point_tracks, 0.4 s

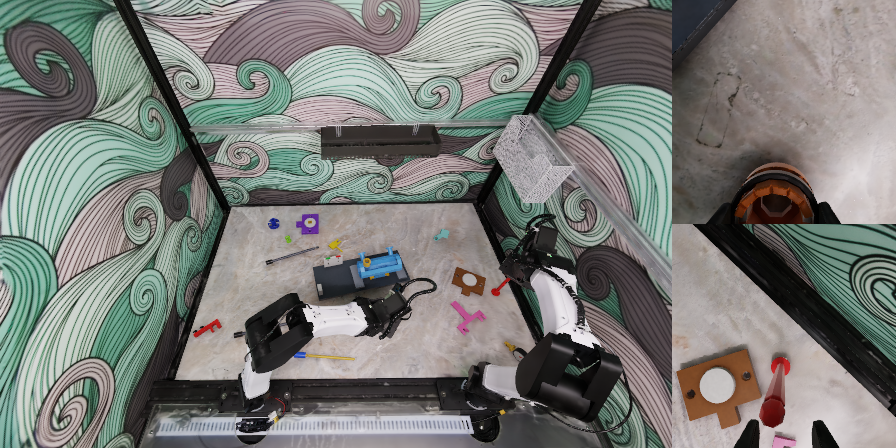R 543 150 812, 38 26 89, 70 54 -46, 30. L 161 299 875, 33 23 91, 79 45 -40, 48. Camera 905, -2 -64 -77
0: (527.2, 269.6, 0.706)
1: (509.1, 269.0, 0.824)
2: (525.8, 279.4, 0.801)
10: (379.0, 320.1, 0.765)
11: (395.2, 323.0, 0.861)
12: (376.9, 310.5, 0.889)

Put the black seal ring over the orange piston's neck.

0: (527.1, 269.6, 0.706)
1: (509.0, 269.0, 0.824)
2: (525.9, 279.5, 0.801)
10: (378.9, 321.1, 0.772)
11: (394.6, 323.4, 0.869)
12: (377.7, 311.9, 0.894)
